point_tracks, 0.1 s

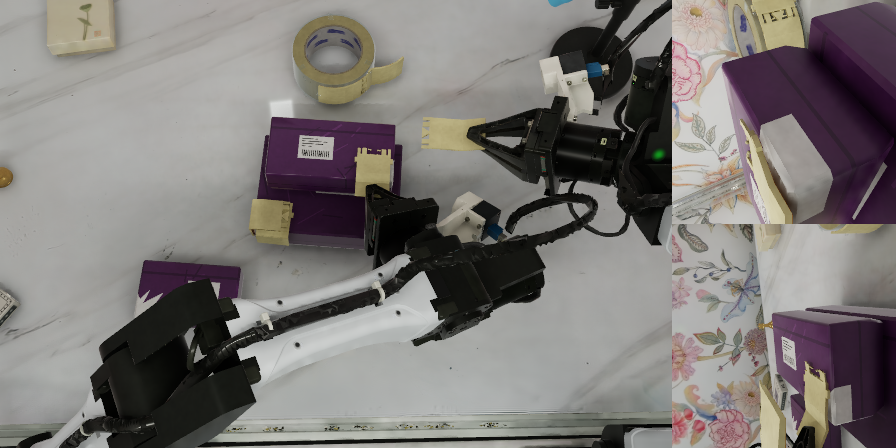R 155 -95 762, -87 -22 43, 31 43 85, 2. L 43 -33 795, -33 -64 69, -4 74 67, 2. Camera 851, 0 -35 -94
0: (593.4, 155.7, 0.710)
1: (477.7, 131.0, 0.753)
2: (480.5, 141.7, 0.771)
10: (418.2, 266.9, 0.711)
11: (373.4, 202.0, 0.802)
12: (374.8, 187.3, 0.787)

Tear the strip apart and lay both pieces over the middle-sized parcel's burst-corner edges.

0: (593.4, 155.6, 0.710)
1: (477.8, 131.4, 0.753)
2: (480.4, 141.3, 0.770)
10: (417.9, 267.3, 0.711)
11: (372.5, 211.7, 0.810)
12: (375.6, 178.5, 0.778)
